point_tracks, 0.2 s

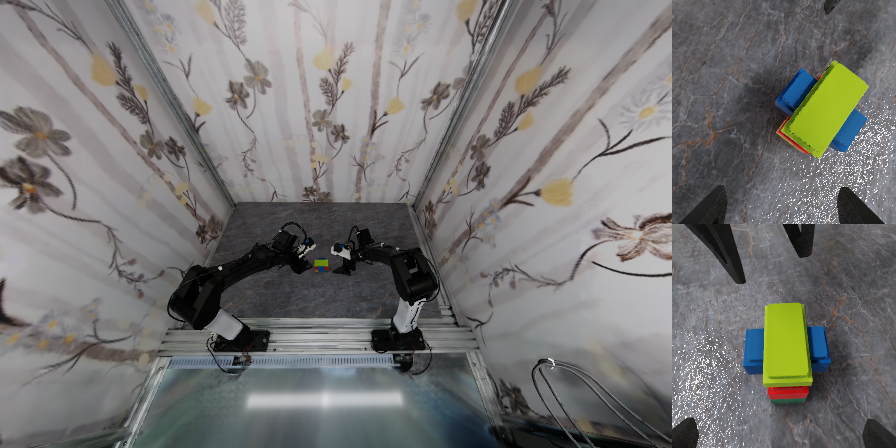R -2 181 912, -84 34 42, 2 -75 66, 90. L -137 176 897, 49 31 81, 60 56 -57, 62. Camera 900, 1 -63 -78
0: (358.5, 255.6, 0.862)
1: (335.4, 273.3, 0.876)
2: (335.9, 252.6, 0.948)
10: (288.3, 257.8, 0.799)
11: (310.9, 268.3, 0.873)
12: (301.9, 256.4, 0.920)

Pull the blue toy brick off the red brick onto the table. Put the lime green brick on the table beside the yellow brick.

0: (354.1, 255.7, 0.868)
1: (331.1, 273.5, 0.878)
2: (331.2, 252.6, 0.949)
10: (283.5, 254.4, 0.812)
11: (309.0, 267.7, 0.854)
12: (306.9, 252.4, 0.907)
